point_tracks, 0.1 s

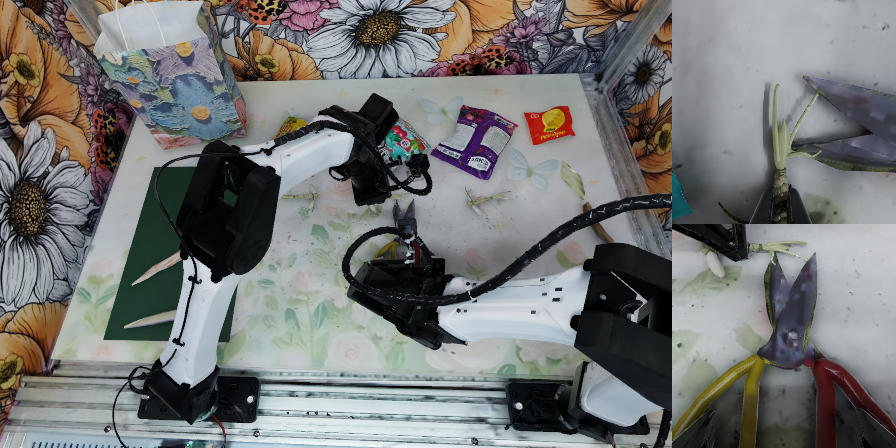R 131 71 723, 10 -36 93, 99 -4 -12, 80. L 90 -56 794, 35 39 85, 13 88 -46, 10. Camera 702, -6 -45 -89
0: (410.1, 294.9, 0.612)
1: (378.3, 262.3, 0.729)
2: (431.8, 260.7, 0.717)
10: (362.4, 167.5, 0.692)
11: (380.4, 203.4, 0.787)
12: (377.8, 191.1, 0.801)

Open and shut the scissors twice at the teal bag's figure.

0: (409.5, 294.1, 0.613)
1: (373.9, 262.4, 0.731)
2: (433.9, 260.3, 0.718)
10: (363.7, 167.3, 0.692)
11: (381.6, 202.9, 0.787)
12: (379.2, 191.5, 0.800)
